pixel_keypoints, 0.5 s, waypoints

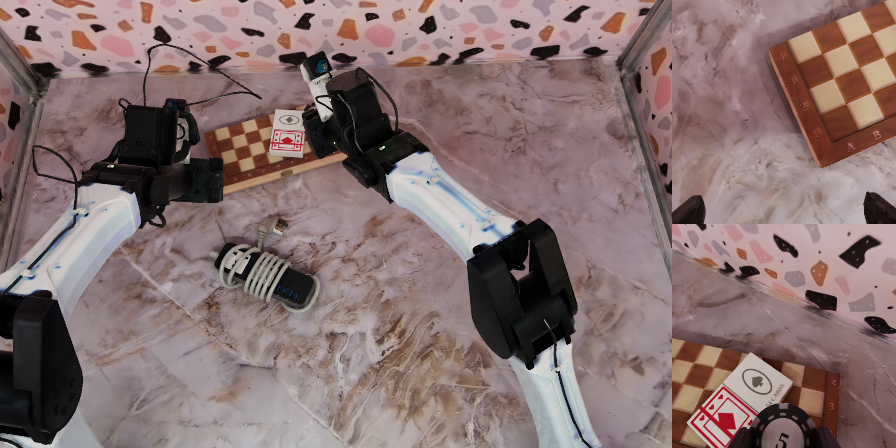R -30 -183 917, -42 -42 80, 86 -47 21, 38. L -236 -79 900, 4 -15 99, 100 6 -4, 87. Camera 877, -1 -42 -91

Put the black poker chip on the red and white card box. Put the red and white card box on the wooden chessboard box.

R490362522448344522471326519 L279471453350461458279452460
